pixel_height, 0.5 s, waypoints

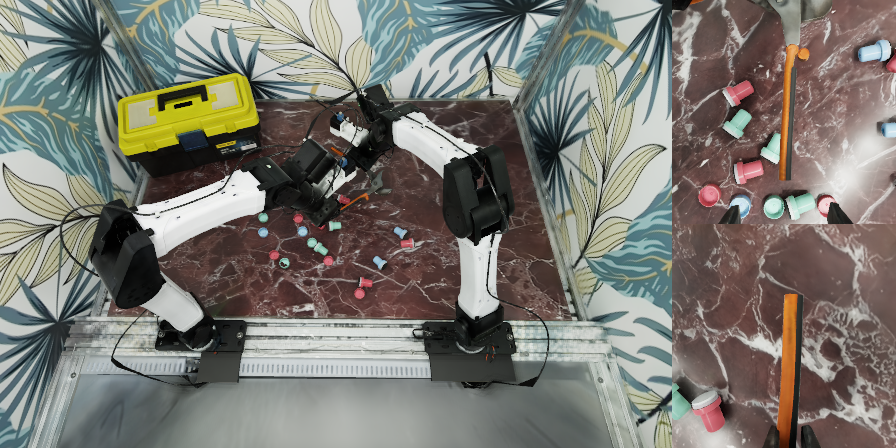R 37 778 591, -36 89 27, 59 -1 81, 11. L -31 728 421, 37 88 30, 63 0 -77, 44. Camera 879, -2 89 46, 100 2 0

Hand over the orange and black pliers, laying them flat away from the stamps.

R351157116502496505489 L330206153500500499501
